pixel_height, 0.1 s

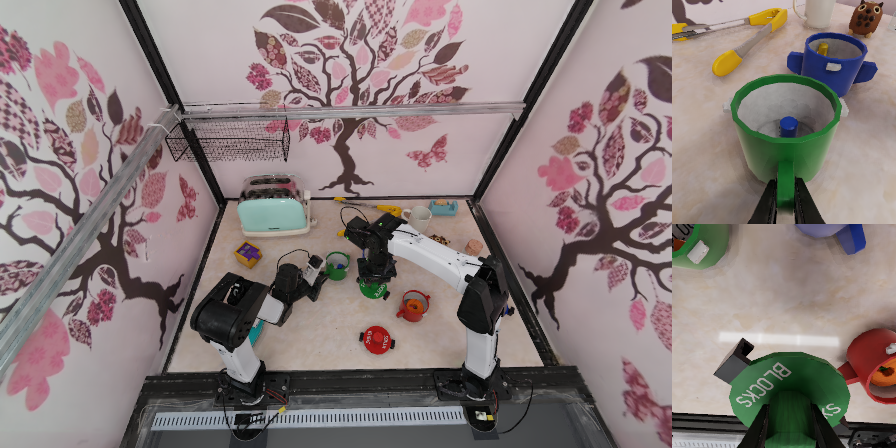R 106 734 391, 0 100 -3, 100 0 7, 28. L -50 829 465, 65 42 64, 71 -1 -71, 10. Camera 879, -1 76 65, 100 1 0

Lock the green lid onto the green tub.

R374282145500500500472 L329287057503531499490
